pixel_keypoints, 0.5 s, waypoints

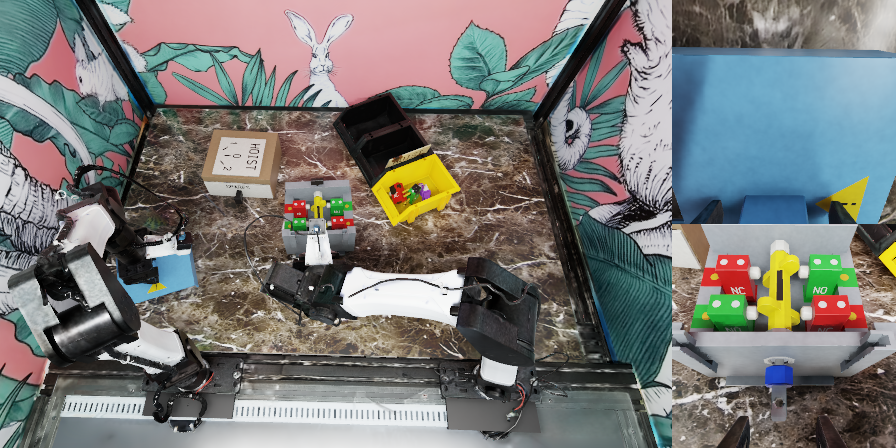R -34 68 834, -3 -37 93, 100 -4 1, 35. L -416 99 877, 1 47 88, 32 83 -45, 59. Camera 875, 0 -47 -88

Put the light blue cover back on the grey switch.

R484590500471548500499547500 L291532501318577512316554491
